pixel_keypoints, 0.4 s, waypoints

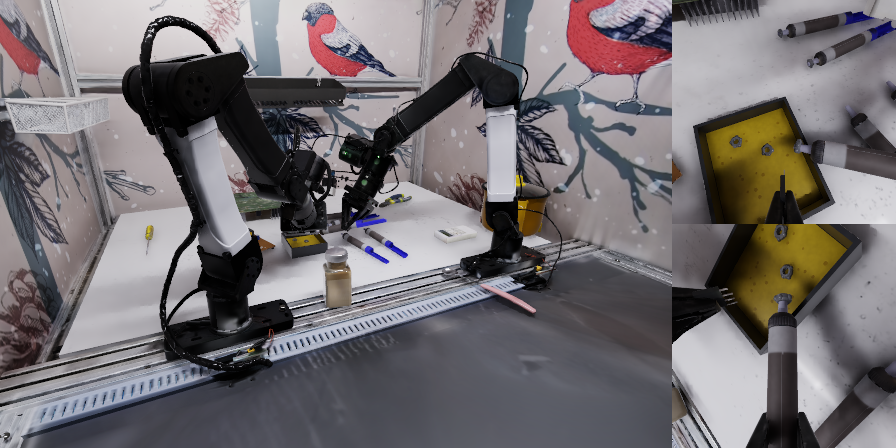R 28 2 879, -46 88 6, 37 13 92, 18. L -67 11 853, 6 33 94, 100 -7 -4, 3. Camera 390, 0 -93 -37

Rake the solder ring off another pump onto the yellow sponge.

R530434494505496500509498482 L466477502476502503470503503
